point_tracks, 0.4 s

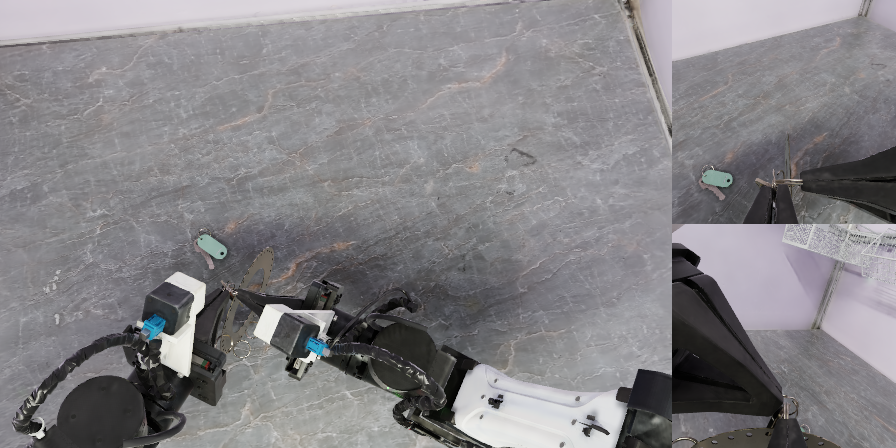R -93 80 568, -91 -38 13, 39 -92 6, 2. L -127 84 560, 38 -66 64, 91 39 -14, 2. Camera 741, 0 -33 -94
0: (351.5, 344.4, 0.552)
1: (245.5, 307.6, 0.567)
2: (253.6, 289.0, 0.568)
10: (148.0, 402.1, 0.483)
11: (225.7, 306.8, 0.558)
12: (207.8, 298.5, 0.561)

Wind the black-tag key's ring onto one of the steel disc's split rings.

0: (352.1, 344.4, 0.555)
1: (247.9, 306.8, 0.574)
2: (255.3, 289.9, 0.575)
10: (145.0, 400.5, 0.481)
11: (223.0, 305.9, 0.558)
12: (206.5, 298.1, 0.561)
